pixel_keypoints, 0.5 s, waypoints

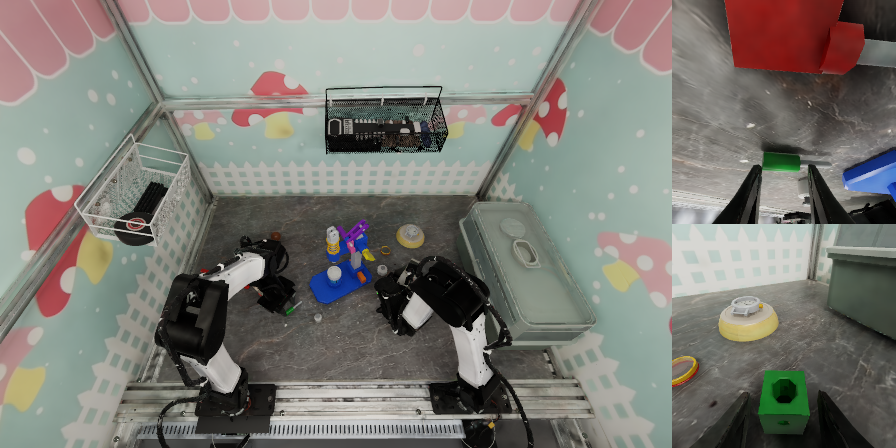R 257 164 971, 50 -53 69, 86 39 -33, 51. L -151 258 890, 27 69 67, 56 -68 48, 33. Camera 883, 0 -63 -78

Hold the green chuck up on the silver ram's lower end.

R563610498565565500587581497 L428587499452603505444631492
